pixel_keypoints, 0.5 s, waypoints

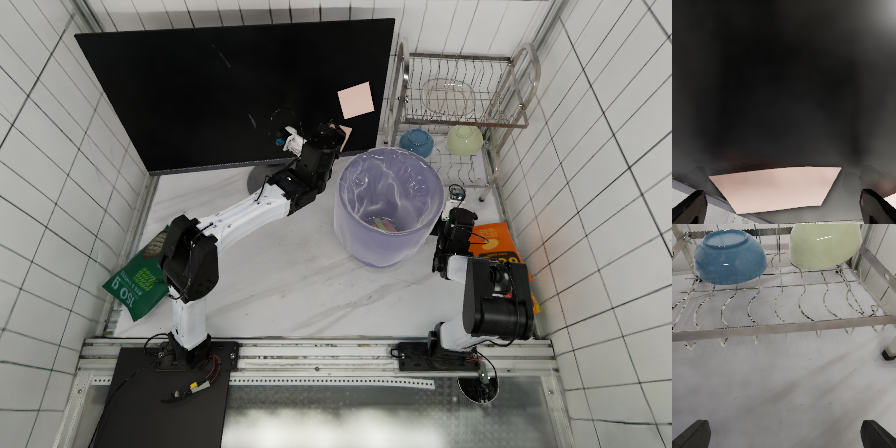R 313 -41 1017, 13 -58 80, 99 14 -6, 93. L -26 -218 908, 13 -69 71, 40 -62 -67, 92. Camera 955, 0 -48 -88

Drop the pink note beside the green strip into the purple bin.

R613516500 L484411513502344511483398515
